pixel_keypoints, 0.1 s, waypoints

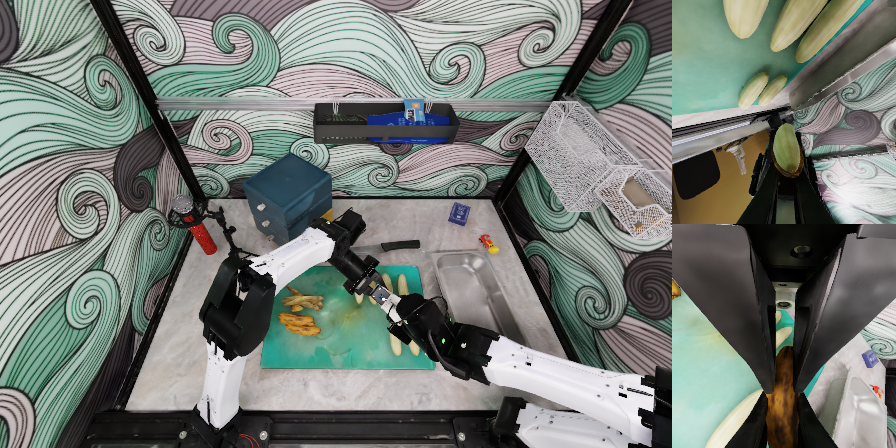R 145 197 720, -26 -17 95, 64 -77 3, 25. L 119 174 708, 74 66 16, 65 -75 7, 15. Camera 799, 0 -65 -76

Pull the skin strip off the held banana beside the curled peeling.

R583655500553627501563610500 L513561491552601491545613493
